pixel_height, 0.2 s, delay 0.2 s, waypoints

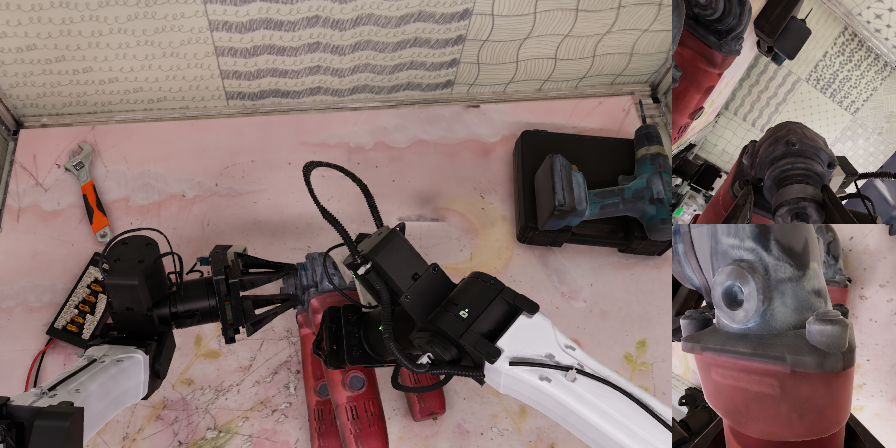R 12 727 217, -48 87 11, 87 46 16, 66. L -59 729 295, 97 9 23, -6 -81 58, 41. Camera 899, 0 89 46, 100 0 0

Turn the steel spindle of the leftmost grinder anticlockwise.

R346349170500499498460 L288285170501501500502
